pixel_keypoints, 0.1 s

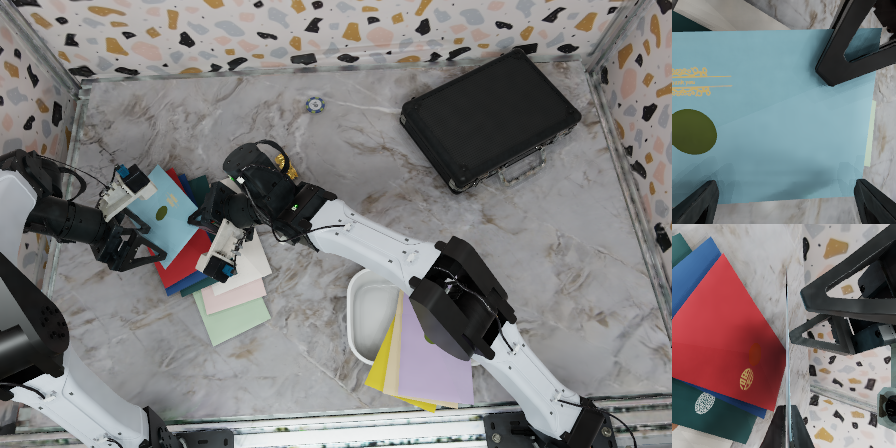R -238 -6 784, -87 16 46, -48 -40 -78, 1. L -316 29 789, 64 26 72, 57 47 -67, 85. Camera 828, 0 -38 -93

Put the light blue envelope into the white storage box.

R447448423390474430383469434 L247504482329561490308506489
